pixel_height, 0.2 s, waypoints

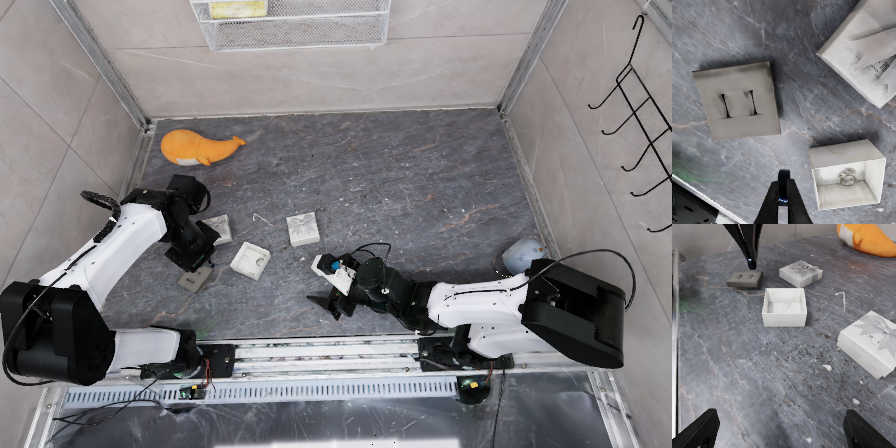R -50 741 267, -82 44 36, 40 0 91, 83. L -315 744 322, 0 100 0, 57 -1 82, 7. Camera 829, -2 87 49, 100 2 0

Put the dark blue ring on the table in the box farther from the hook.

R321282088500500500502 L237252086498482500493
